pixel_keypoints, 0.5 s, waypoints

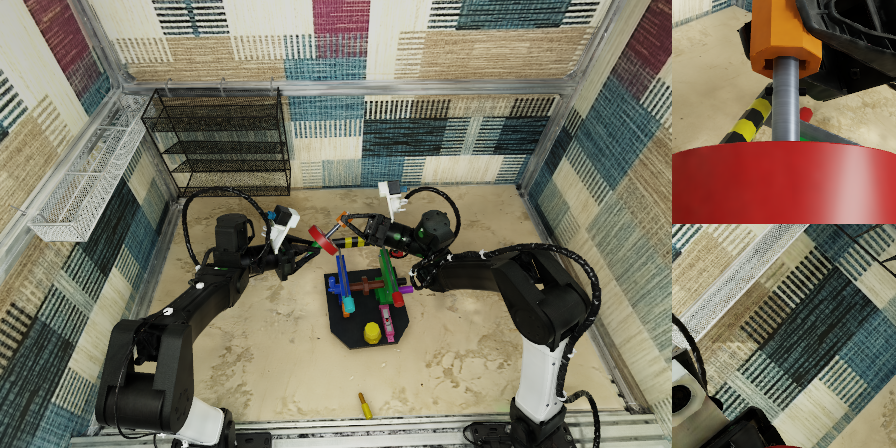R 26 -10 821, -94 -32 6, 8 -4 100, 27. L -53 55 823, 90 -15 42, 43 50 -75, 22. Camera 872, -1 -65 -76

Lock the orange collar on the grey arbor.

R564512505512491506512491498 L422553503478543508473532496
